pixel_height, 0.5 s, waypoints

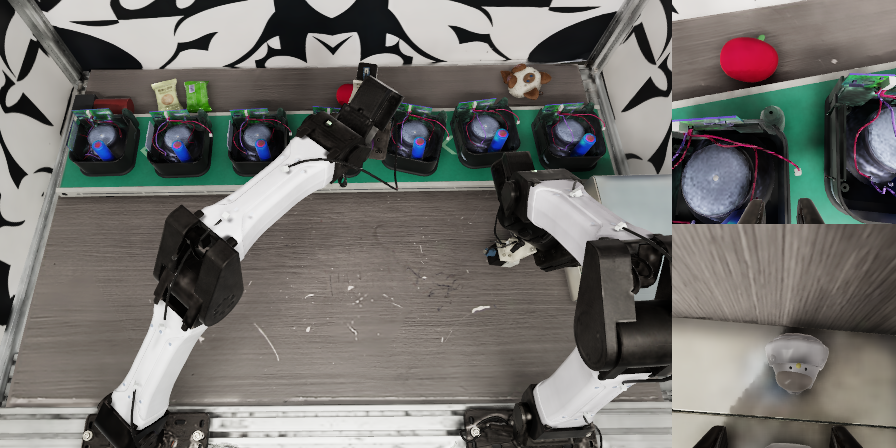R 385 810 313, 70 71 -1, -6 7 100, 50. L 28 756 521, 10 75 65, 98 2 -18, 16. Camera 881, -2 91 41, 100 2 0

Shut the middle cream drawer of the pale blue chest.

R574241080507501499501 L362131126500500500501
